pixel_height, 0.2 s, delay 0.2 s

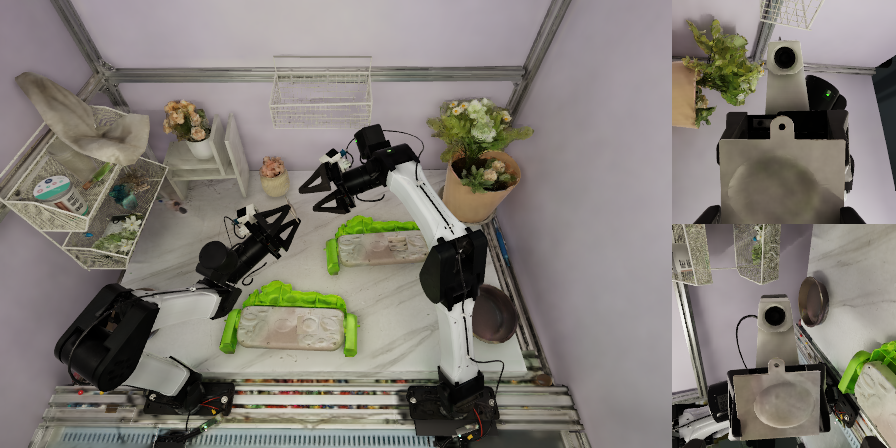R -61 600 516, -93 34 -16, 34 94 7, 73. L -111 617 476, 72 -26 64, -27 -96 -8, 53. Camera 894, -1 81 59, 100 1 0

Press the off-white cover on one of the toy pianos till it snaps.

R309198299500496505501 L290216281502499500485
